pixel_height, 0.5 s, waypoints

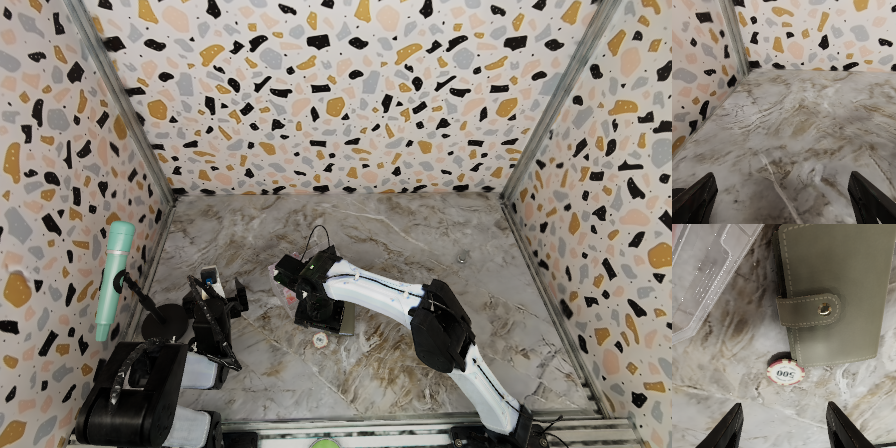R -24 826 378, 0 100 0, 98 0 -22, 59. L -284 779 460, -27 25 93, 96 6 27, 92. Camera 893, 1 76 65, 100 -2 0

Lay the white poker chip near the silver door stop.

R318333045500522498503 L217286114
